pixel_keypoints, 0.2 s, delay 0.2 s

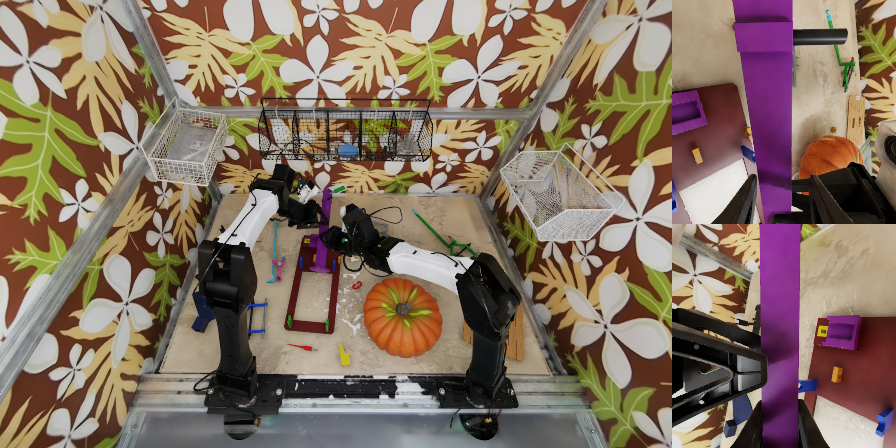R -35 44 870, -66 -9 74, 68 35 65, 22. L -46 -2 877, 68 35 65, 73 -22 -65, 37. Camera 881, 0 -63 -78

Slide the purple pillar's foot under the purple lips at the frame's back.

R516529499487519507491522491 L457478507494496505479503511
